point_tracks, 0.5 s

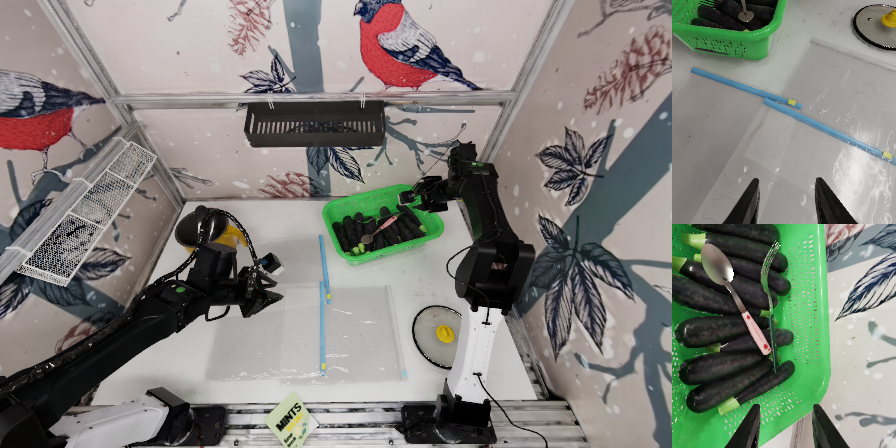R 242 -72 840, -43 14 89, -16 -98 8, 34. L -154 169 692, 65 17 74, 48 67 -57, 39. Camera 795, -1 -64 -77
0: (446.1, 190.7, 0.733)
1: (416.7, 209.1, 0.838)
2: (413.4, 191.9, 0.842)
10: (230.7, 291.6, 0.603)
11: (279.3, 300.7, 0.675)
12: (271.0, 281.7, 0.709)

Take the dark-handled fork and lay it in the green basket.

done
